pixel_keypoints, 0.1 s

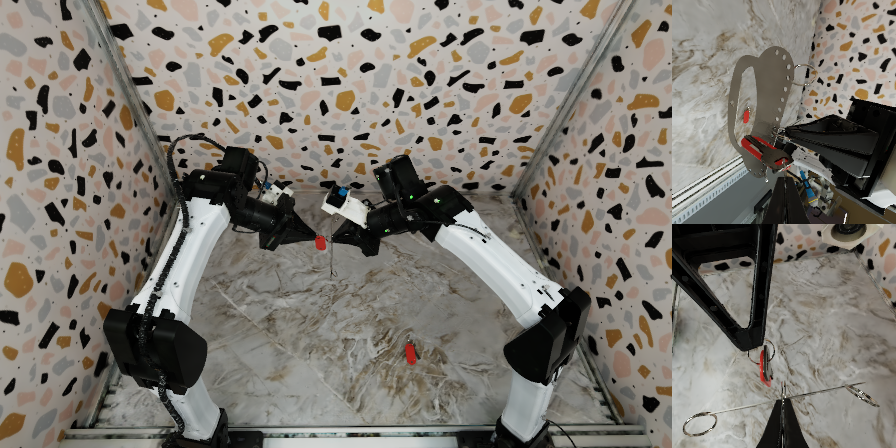R 4 29 749, -76 29 58, 21 -74 64, 2. L -52 21 723, 80 31 51, 57 -64 -51, 2. Camera 875, 2 -64 -77

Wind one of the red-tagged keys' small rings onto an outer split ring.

R546501500497533494498524489 L419484514472509525468516519
